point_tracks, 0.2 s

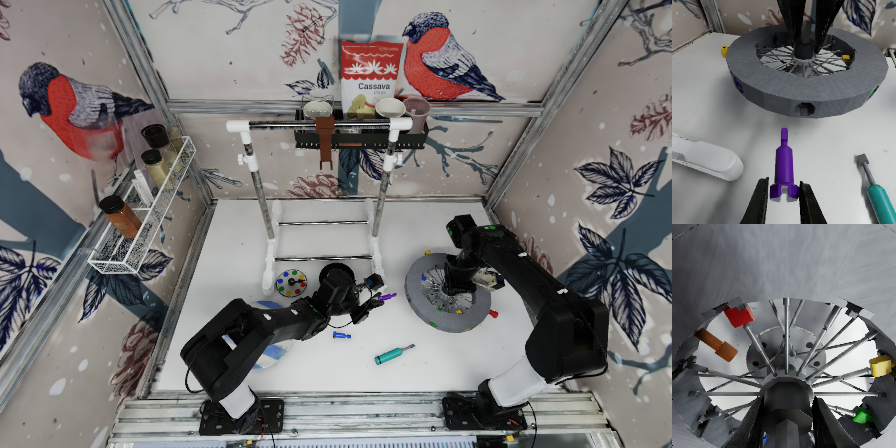R 329 180 845, -3 62 78, -14 77 -62, 32. L 120 214 831, 85 5 52, 32 74 -59, 18. Camera 894, 1 -63 -77
0: (465.9, 265.1, 0.751)
1: (449.4, 278.4, 0.861)
2: (451.2, 294.8, 0.829)
10: (342.8, 303.3, 0.768)
11: (381.2, 305.6, 0.819)
12: (375.7, 293.5, 0.842)

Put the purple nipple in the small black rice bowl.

0: (465.9, 265.2, 0.751)
1: (449.9, 283.4, 0.851)
2: (450.6, 289.7, 0.839)
10: (335.4, 297.5, 0.764)
11: (366.8, 296.4, 0.843)
12: (362.9, 291.0, 0.854)
